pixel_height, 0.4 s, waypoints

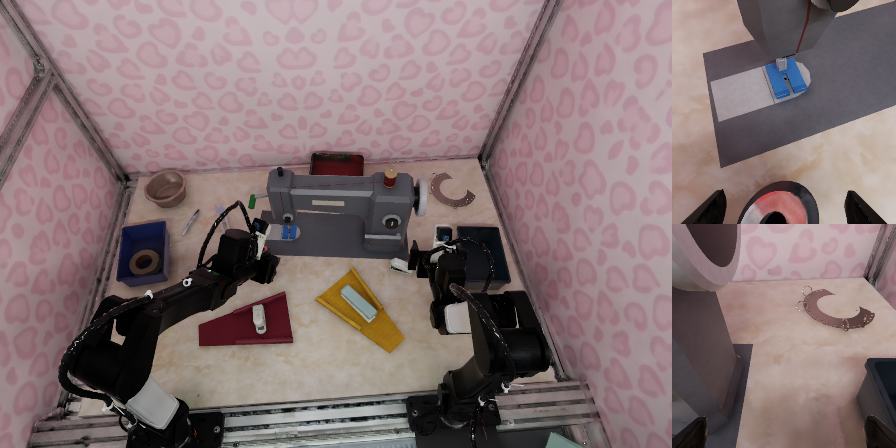R 250 906 538, 3 33 94, 100 -2 -2, 92. L -187 919 512, 27 70 66, 93 0 -38, 70. Camera 998, 0 83 56, 100 0 0

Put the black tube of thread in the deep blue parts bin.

R433245093 L264257078499500500440
